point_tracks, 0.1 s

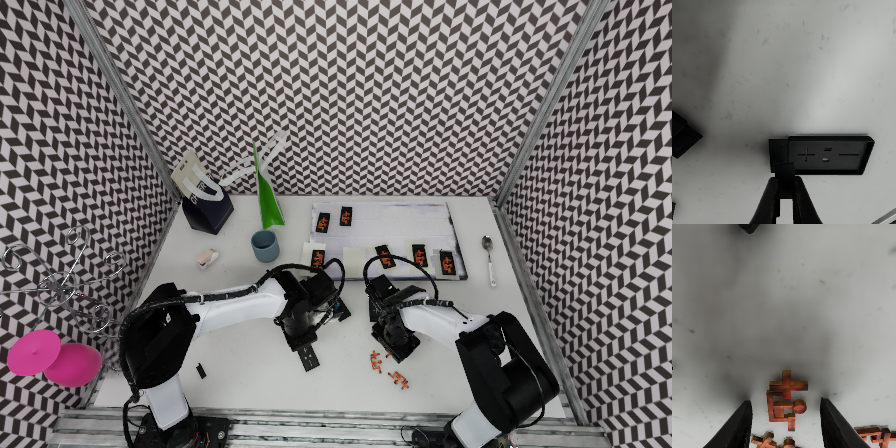R 142 316 863, 2 64 77, 65 58 -50, 46. L -91 291 855, 0 64 77, 45 68 -58, 12. Camera 881, -2 -64 -77
0: (397.4, 329.1, 0.771)
1: (382.5, 338.5, 0.879)
2: (401.3, 358.0, 0.846)
10: (295.3, 319.1, 0.763)
11: (302.3, 344.9, 0.846)
12: (297.4, 333.9, 0.864)

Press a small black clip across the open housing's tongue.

0: (397.4, 329.1, 0.771)
1: (382.6, 338.5, 0.879)
2: (401.3, 358.0, 0.846)
10: (294.3, 322.1, 0.778)
11: (300.6, 346.0, 0.862)
12: (296.9, 337.5, 0.877)
